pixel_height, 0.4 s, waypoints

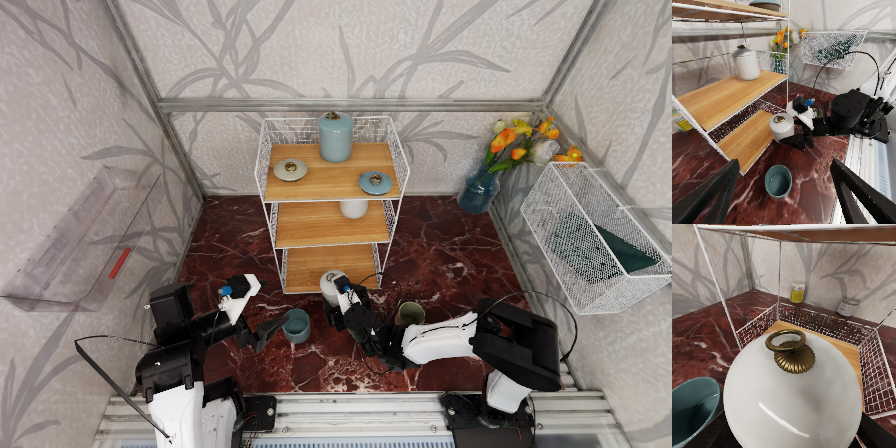R 8 752 379, -44 32 84, 87 -6 49, 75. L -131 596 280, 78 28 56, 59 1 -81, 94. Camera 880, 0 77 63, 100 -1 0

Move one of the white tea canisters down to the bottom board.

R326286095503481510487 L271302284500500500501
